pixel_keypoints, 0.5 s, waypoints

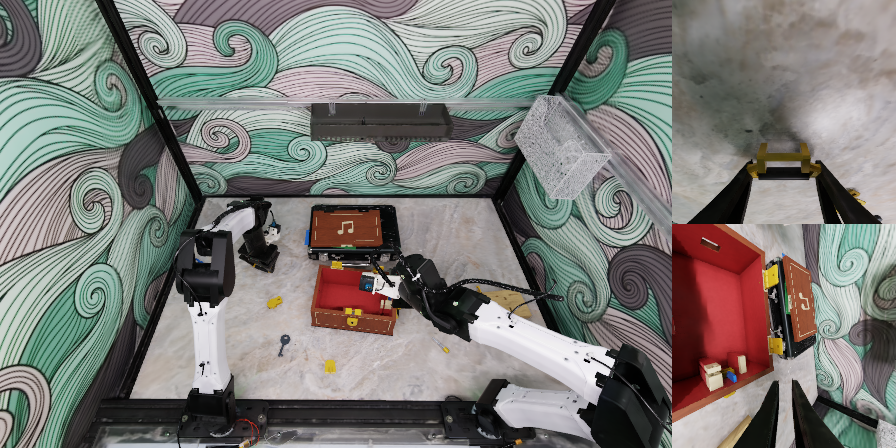R 140 127 802, -26 -18 95, 14 -98 -15, 15. L -231 132 1008, 0 67 74, 93 28 -26, 62. Camera 871, 0 -65 -76

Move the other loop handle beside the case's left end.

R579603501555587501557564500 L419522490433561498421554488
